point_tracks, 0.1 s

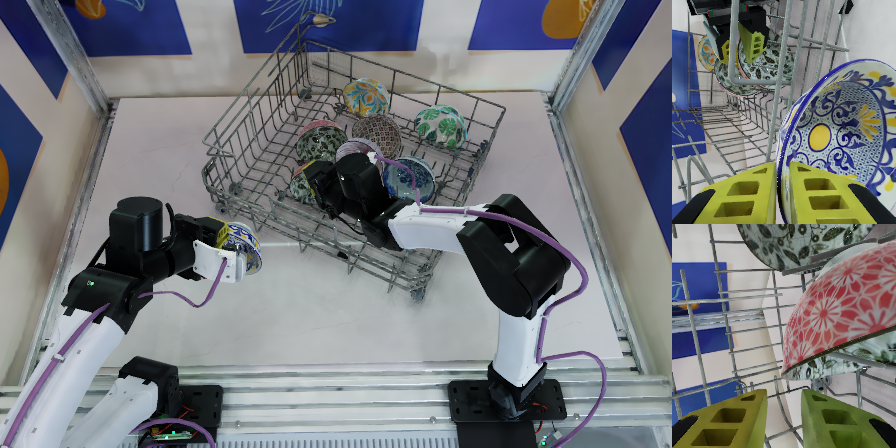R -53 -95 978, -61 -39 68, 27 71 65, 17. L -191 15 832, 49 -28 82, -11 92 38, 4. Camera 938, -1 -52 -86
0: (347.3, 197.5, 0.896)
1: (306.5, 169.0, 0.966)
2: (312.1, 183.2, 0.990)
10: (168.6, 256.4, 0.733)
11: (223.0, 239.2, 0.836)
12: (223.4, 226.2, 0.827)

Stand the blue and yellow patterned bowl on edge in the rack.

0: (357.2, 197.7, 0.843)
1: (313.8, 167.8, 0.914)
2: (319.5, 182.5, 0.937)
10: (168.6, 256.4, 0.733)
11: (223.1, 238.1, 0.835)
12: (223.4, 227.3, 0.828)
